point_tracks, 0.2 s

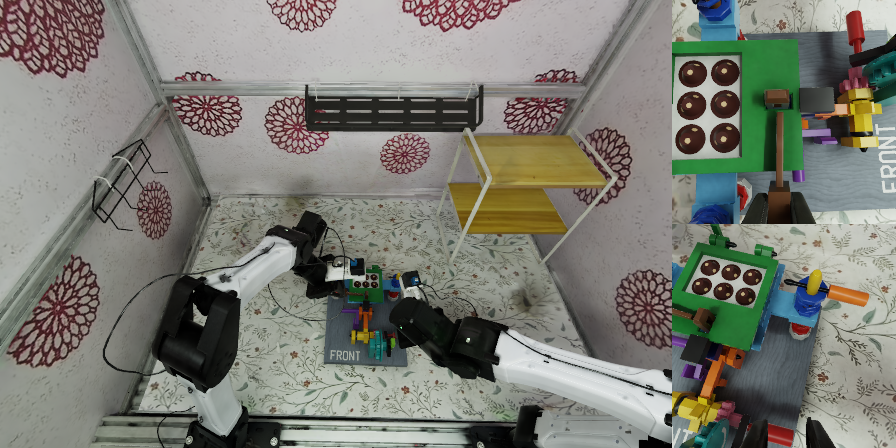R 160 207 716, -13 -3 99, 98 -17 13, 25. L 11 168 784, 57 57 59, -9 76 -64, 10. Camera 833, -1 -65 -76
0: (428.4, 334.6, 0.597)
1: (396.6, 316.7, 0.713)
2: (415.3, 312.5, 0.719)
10: (310.6, 268.0, 0.713)
11: (339.8, 296.6, 0.774)
12: (340.8, 285.8, 0.794)

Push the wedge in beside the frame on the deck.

0: (428.2, 334.7, 0.597)
1: (396.7, 316.7, 0.713)
2: (415.0, 312.6, 0.719)
10: (313.1, 267.6, 0.713)
11: (342.3, 294.4, 0.778)
12: (342.9, 287.2, 0.791)
